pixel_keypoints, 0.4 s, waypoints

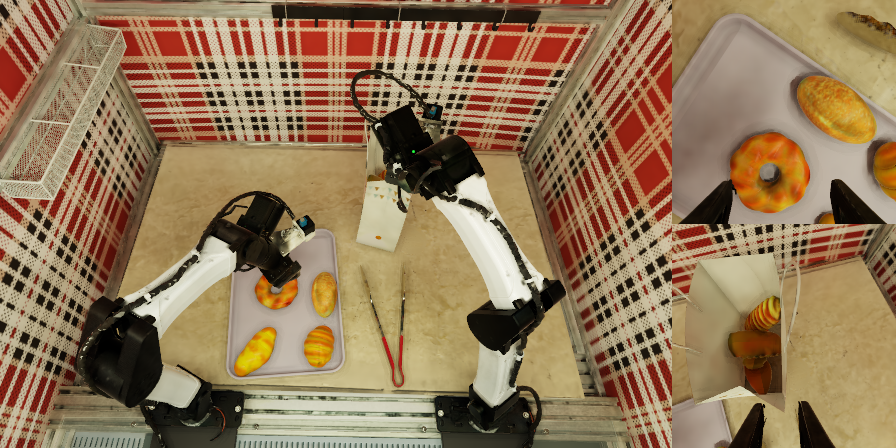R 159 -108 802, 21 -18 96, 95 26 -16, 21. L -111 92 930, 32 28 91, 61 67 -42, 64. Camera 970, 1 -53 -85

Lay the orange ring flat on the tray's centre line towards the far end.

R579423500569413501592422499 L429561525454607522435570518
